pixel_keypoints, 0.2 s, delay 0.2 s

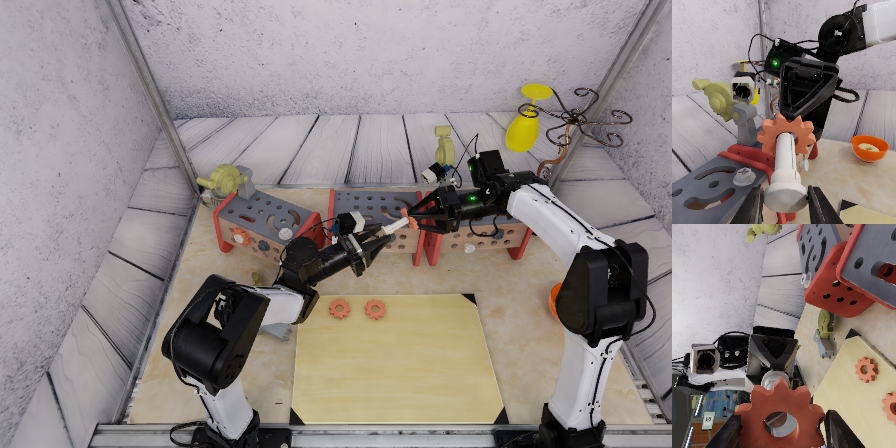R 168 -14 779, -97 21 12, 20 43 88, 50. L 96 21 770, 88 -45 15, 45 71 -55, 26. Camera 848, -2 -65 -76

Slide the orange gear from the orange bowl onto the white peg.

R634472500578481507578499493 L506535480559512509552497497
